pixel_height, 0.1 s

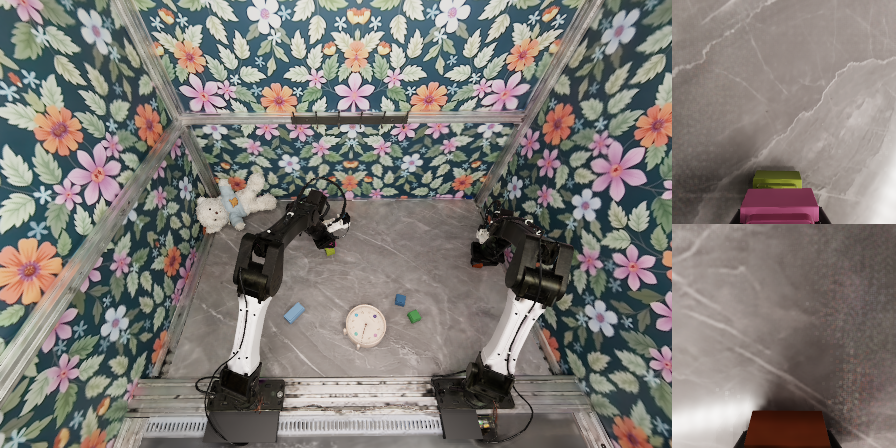R 518 872 535, 1 99 13, 98 1 -19, 31. L -24 823 592, 39 90 17, 40 0 -91, 31. Camera 886, 0 77 64, 100 0 0

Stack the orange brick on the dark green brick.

R478261020501500500469 L330244049498503501469
